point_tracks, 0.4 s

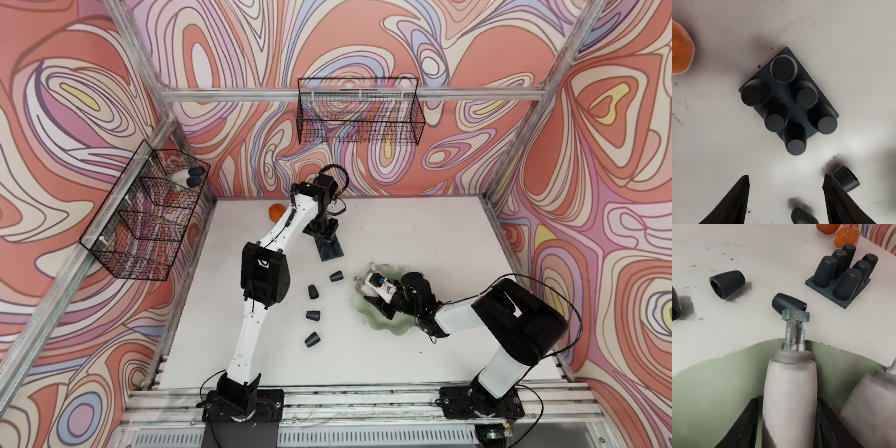R 108 216 918, -70 -6 71, 51 -74 44, 41. L -47 41 978, 5 48 88, 93 29 -21, 54. Camera 896, -1 -63 -78
0: (404.1, 302.8, 0.833)
1: (366.2, 301.5, 0.904)
2: (375.1, 285.1, 0.931)
10: (318.2, 218.4, 0.873)
11: (332.3, 239.5, 0.971)
12: (311.6, 232.9, 0.986)

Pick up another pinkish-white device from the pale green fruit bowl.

0: (404.2, 303.2, 0.833)
1: (366.5, 302.0, 0.905)
2: (375.4, 285.8, 0.932)
10: (320.9, 225.0, 0.891)
11: (334.5, 249.0, 0.979)
12: (314.1, 242.6, 0.998)
